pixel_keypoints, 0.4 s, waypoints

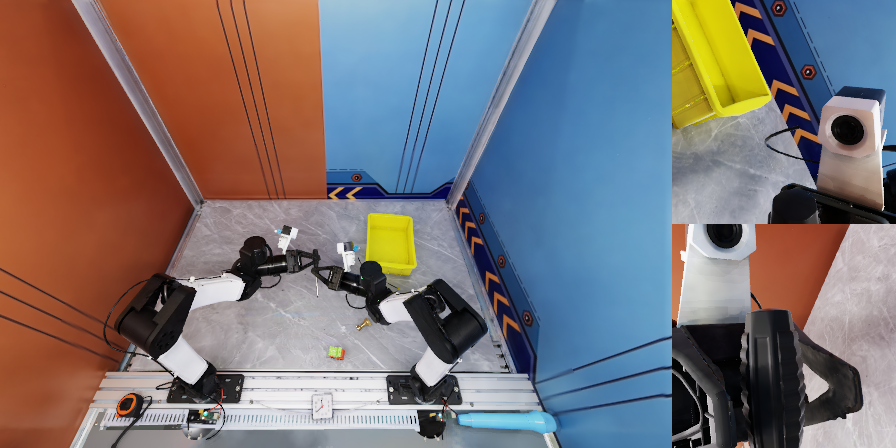R -58 145 816, -92 -24 30, 25 22 94, 16. L -66 108 828, 95 -11 28, 25 -24 -94, 44. Camera 881, -1 -65 -76

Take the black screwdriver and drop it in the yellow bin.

R521587501483569517486570498 L427564487469553480466557492
